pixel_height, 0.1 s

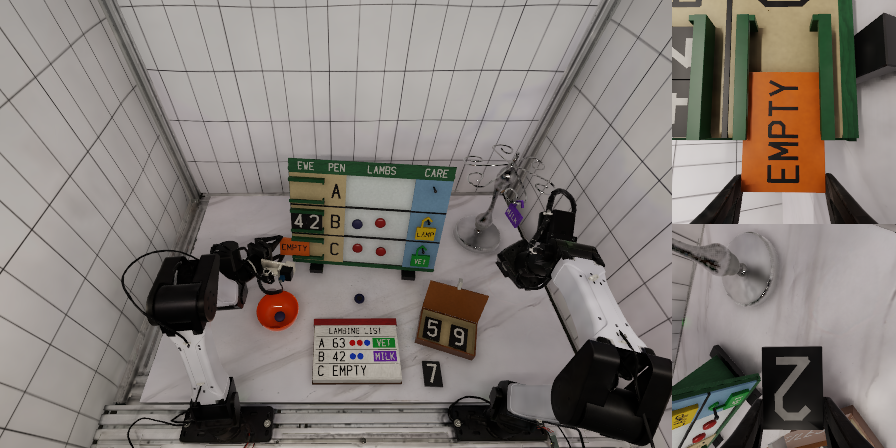R 426 711 459, 0 87 49, 49 43 -76, 43. L -173 797 584, 57 27 77, -1 95 -32, 59. Camera 885, 0 76 65, 100 1 0

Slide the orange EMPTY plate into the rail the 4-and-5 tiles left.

R507267174500500500489 L279248088500500500489
